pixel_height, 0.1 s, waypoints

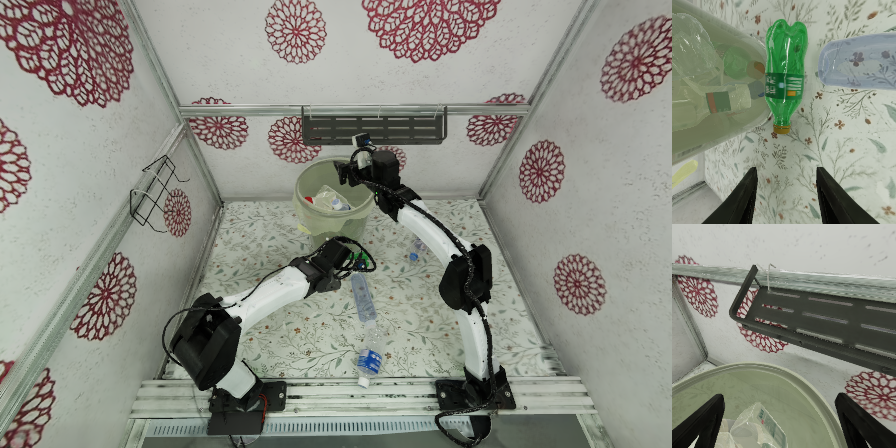R 41 542 707, -49 12 86, 87 0 49, 93. L -26 759 440, 9 81 58, 20 55 -81, 47. Camera 892, 0 77 64, 100 1 0

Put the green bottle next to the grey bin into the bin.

R350159350499500500501 L330270133500499500499
